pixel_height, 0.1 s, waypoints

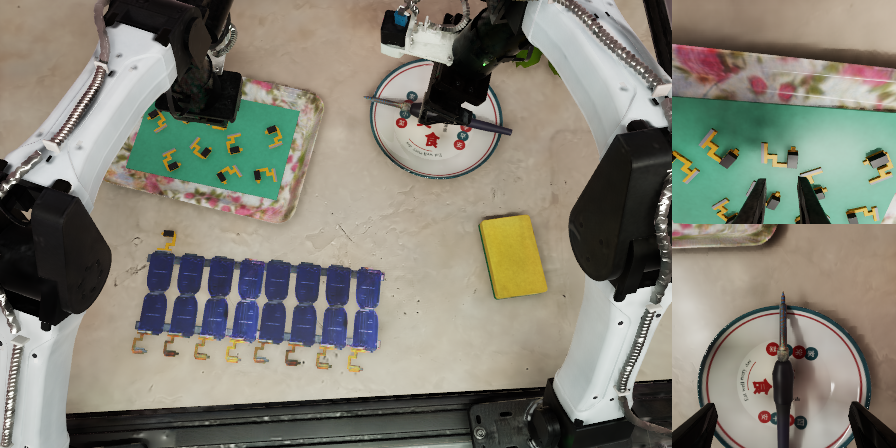R 143 655 378, -33 94 7, 26 2 97, 92. L -165 707 361, 1 99 11, 99 0 -15, 25. Camera 750, 2 96 27, 100 -2 0

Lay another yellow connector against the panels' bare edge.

R434088096499501500501 L219121021499502500501
